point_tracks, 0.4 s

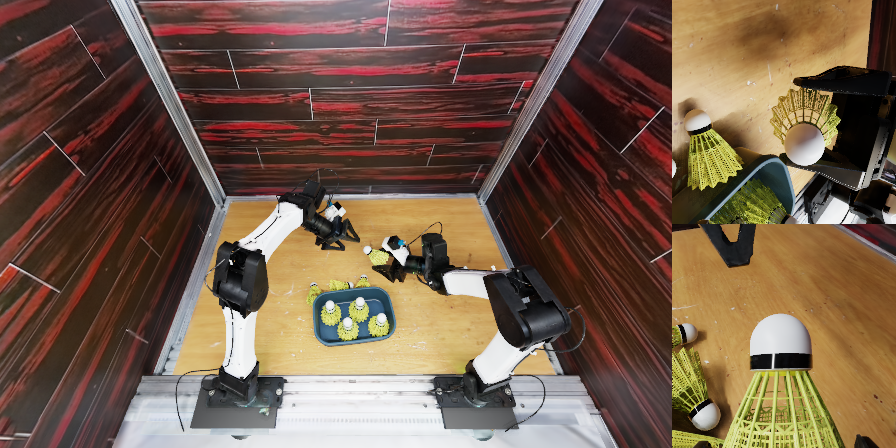R 141 115 888, -83 -7 55, 42 -72 55, 63. L 40 59 850, 77 47 43, 62 -41 -67, 64. Camera 884, -2 -63 -77
0: (416.6, 265.2, 0.822)
1: (375.3, 270.2, 0.865)
2: (383.8, 249.7, 0.911)
10: (317.9, 224.9, 0.798)
11: (358.0, 238.2, 0.822)
12: (340.2, 247.9, 0.878)

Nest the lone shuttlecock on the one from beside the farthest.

0: (417.5, 264.9, 0.818)
1: (375.8, 268.2, 0.859)
2: (383.9, 248.4, 0.901)
10: (318.8, 221.7, 0.791)
11: (360.4, 234.1, 0.806)
12: (344.0, 243.8, 0.867)
